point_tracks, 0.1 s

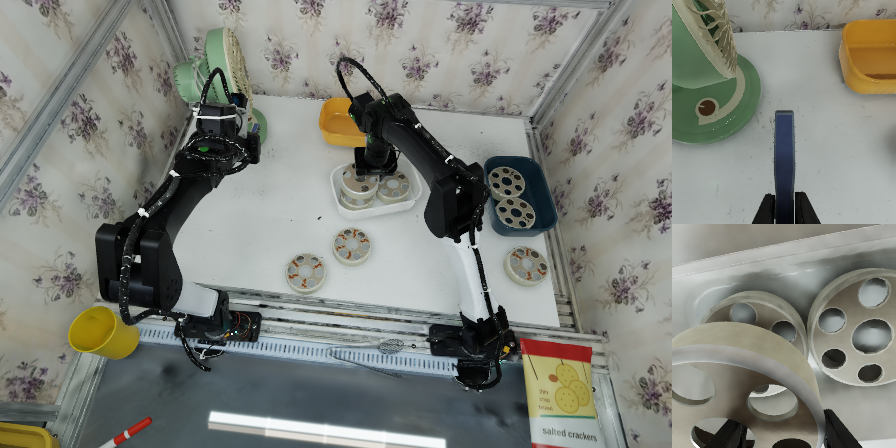R 95 -124 971, -3 44 90, 100 -3 4, 42. L -212 -204 900, 14 -37 92, 99 15 -9, 10. Camera 894, 0 -49 -87
0: (377.6, 149.3, 0.863)
1: (360.1, 177.5, 0.970)
2: (383.3, 177.0, 0.973)
10: (230.3, 150.0, 0.790)
11: (255.8, 142.1, 0.899)
12: (244.0, 140.5, 0.901)

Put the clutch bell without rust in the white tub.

0: (375.7, 151.9, 0.879)
1: (367.0, 180.2, 0.986)
2: (374.3, 180.0, 0.986)
10: (230.2, 150.0, 0.789)
11: (253.8, 141.9, 0.899)
12: (246.0, 140.8, 0.901)
